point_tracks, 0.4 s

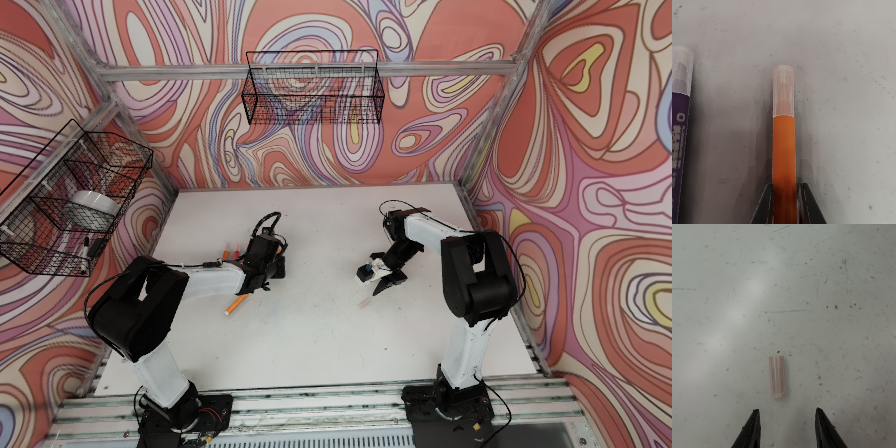R 101 178 795, -48 76 43, -55 -65 53, 35. L -194 122 900, 4 -3 100, 100 -1 -4, 14. Camera 792, -1 -63 -78
0: (396.7, 257.2, 0.743)
1: (378.2, 295.3, 0.781)
2: (366.0, 280.1, 0.810)
10: (263.7, 269.7, 0.780)
11: (280.1, 262.3, 0.899)
12: (269.6, 262.4, 0.901)

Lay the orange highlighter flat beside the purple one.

0: (396.5, 257.9, 0.743)
1: (378.2, 296.1, 0.780)
2: (366.0, 280.9, 0.810)
10: (262.8, 271.1, 0.784)
11: (274.9, 263.4, 0.904)
12: (268.6, 263.6, 0.903)
